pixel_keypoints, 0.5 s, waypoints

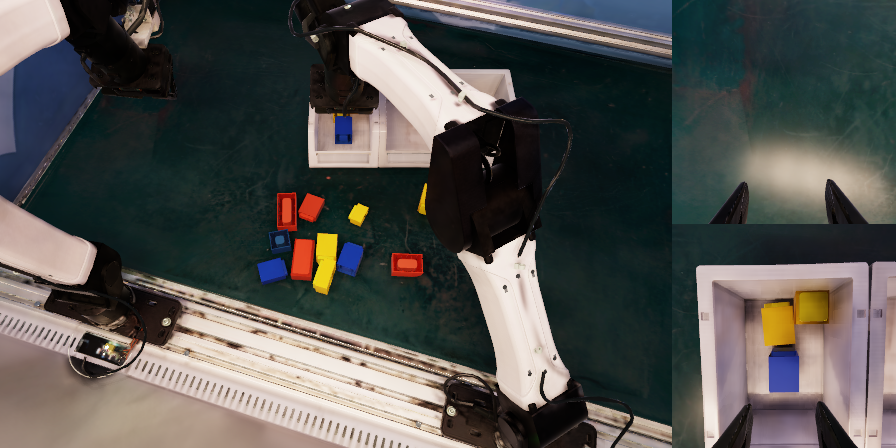R 14 -199 764, 1 9 100, 100 1 -1, 42. L -287 -211 720, 4 14 99, 100 6 -5, 52. Camera 699, -1 -44 -90

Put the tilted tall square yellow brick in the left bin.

R560274410534318426570323424 L341273497392326498350323498
